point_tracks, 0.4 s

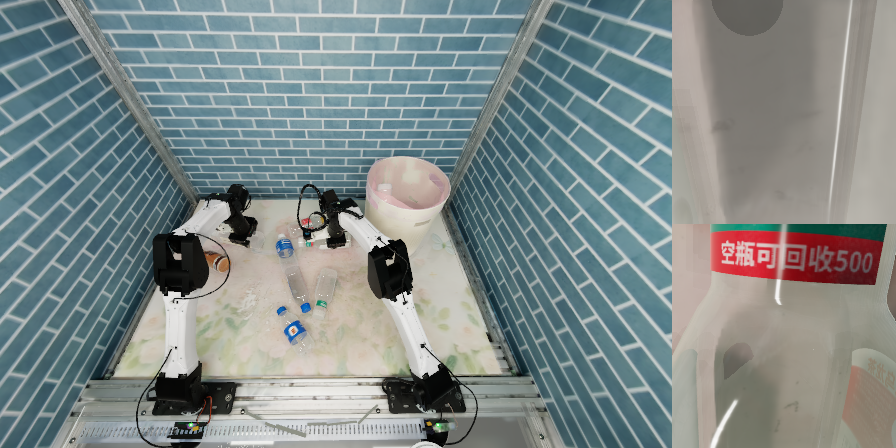R -16 63 946, -15 44 88, -18 -89 42, 59. L -336 60 945, 4 52 85, 21 -84 50, 56. Camera 797, 1 -64 -77
0: (336.6, 226.9, 0.840)
1: (333.6, 249.5, 0.929)
2: (330.2, 231.0, 0.962)
10: (238.4, 223.3, 0.842)
11: (253.8, 231.0, 0.964)
12: (246.4, 248.0, 0.926)

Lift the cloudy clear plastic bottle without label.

0: (336.5, 227.3, 0.839)
1: (333.4, 247.8, 0.932)
2: (330.8, 234.1, 0.958)
10: (238.3, 222.8, 0.841)
11: (252.7, 232.9, 0.957)
12: (247.4, 245.0, 0.930)
